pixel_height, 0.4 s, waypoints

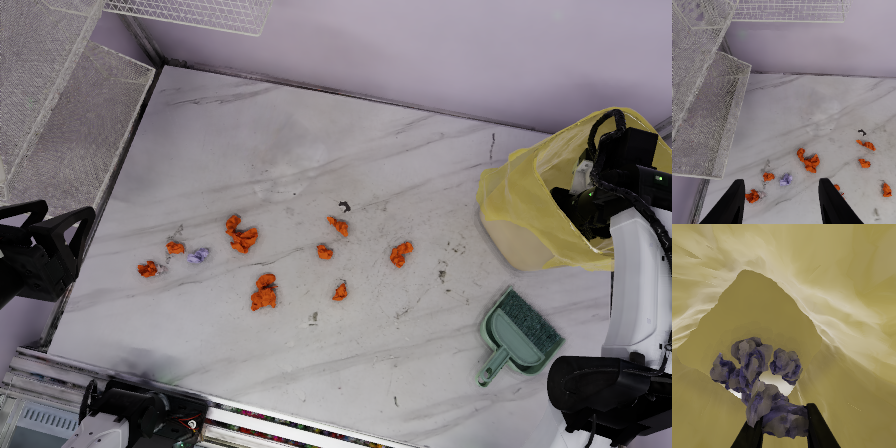R 423 666 186, 19 97 11, 93 -15 -32, 28. L -303 381 114, 13 59 79, 99 1 -16, 47. Camera 770, 0 97 26, 100 0 0

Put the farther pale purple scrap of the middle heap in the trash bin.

R550226070491498498496 L061214389500500500501
